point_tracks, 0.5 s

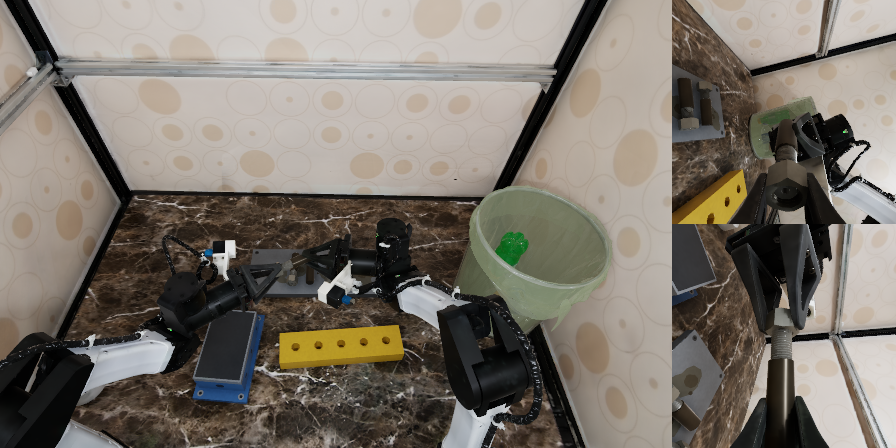R -57 72 824, -99 -7 15, -5 -76 -65, 20. L -128 99 798, 82 -41 39, 18 -47 -86, 26. Camera 881, 3 -65 -76
0: (365.4, 262.6, 0.805)
1: (310.1, 264.5, 0.836)
2: (308.3, 251.3, 0.811)
10: (219.6, 300.8, 0.751)
11: (274.6, 268.0, 0.778)
12: (273.8, 276.2, 0.818)

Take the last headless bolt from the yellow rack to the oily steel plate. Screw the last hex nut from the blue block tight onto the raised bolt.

0: (364.8, 261.9, 0.793)
1: (309.1, 264.9, 0.824)
2: (307.2, 255.0, 0.807)
10: (222.0, 302.4, 0.755)
11: (278.9, 274.8, 0.779)
12: (275.0, 272.9, 0.812)
